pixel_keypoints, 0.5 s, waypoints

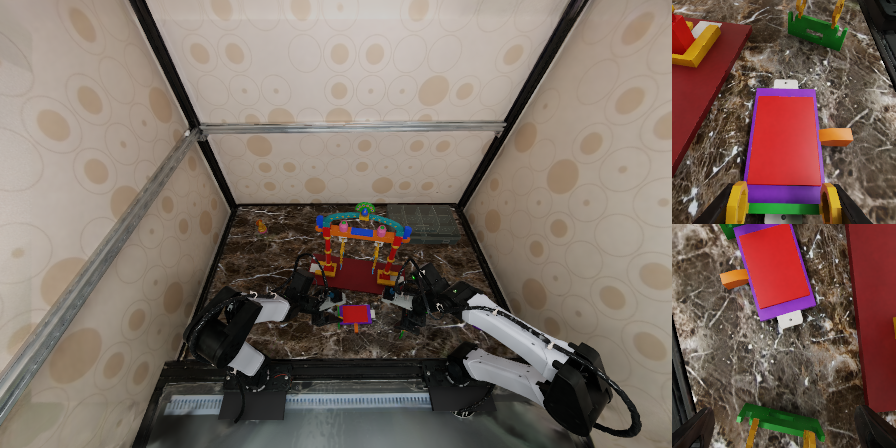R 205 287 794, -46 47 75, 26 -74 62, 89. L 8 304 850, 83 34 44, 4 76 -65, 57. Camera 897, 0 -65 -76

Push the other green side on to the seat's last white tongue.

R608638470576670483585620484 L472620500503643505502617495
